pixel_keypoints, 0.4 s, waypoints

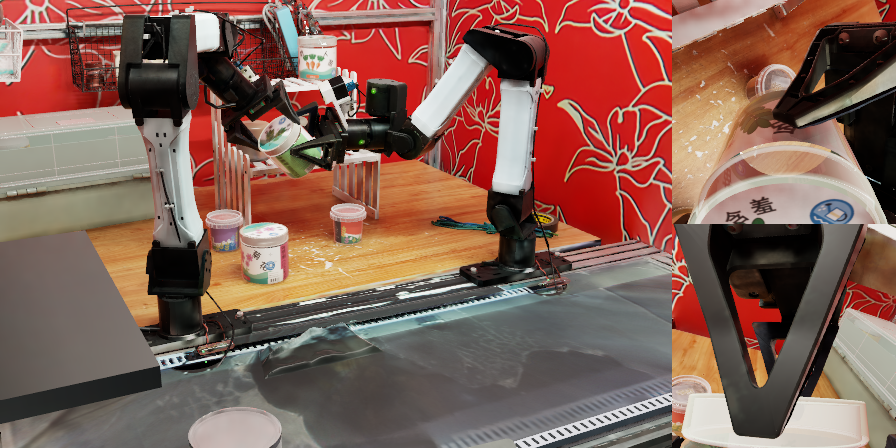R -80 -158 1452, -95 6 -30, -28 -61 74, 90. L -108 -164 1435, 57 56 60, 81 -50 -30, 83. Camera 550, 0 -95 -33

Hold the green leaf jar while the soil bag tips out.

R527371502470402507458347508 L396292500460331505421378498
